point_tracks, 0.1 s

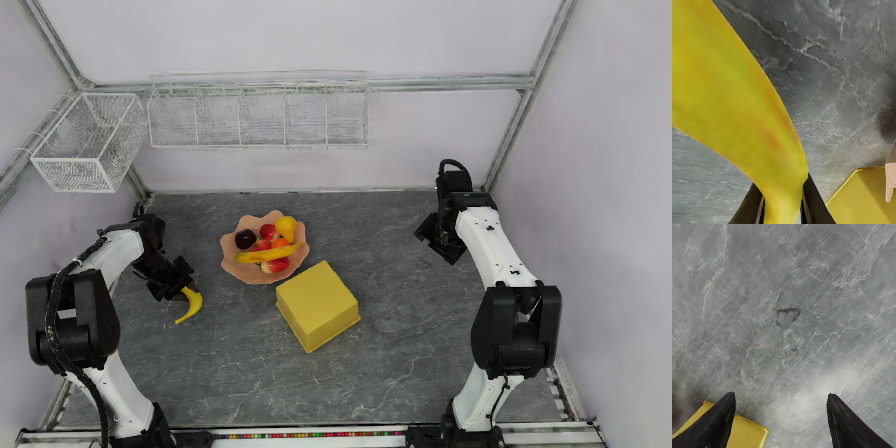R 243 56 891, 0 36 93, 75 62 -24, 66. L -368 176 917, 28 60 75, 70 -66 27, 23. Camera 892, -1 -63 -77
0: (449.0, 230.0, 0.779)
1: (420.7, 235.9, 0.902)
2: (449.4, 258.2, 0.881)
10: (159.8, 269.7, 0.827)
11: (197.1, 287.5, 0.923)
12: (183.3, 299.7, 0.911)

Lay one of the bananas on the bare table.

0: (448.9, 230.0, 0.779)
1: (420.7, 235.9, 0.902)
2: (449.3, 258.2, 0.881)
10: (148.7, 279.5, 0.817)
11: (188.4, 295.9, 0.913)
12: (175.3, 305.3, 0.908)
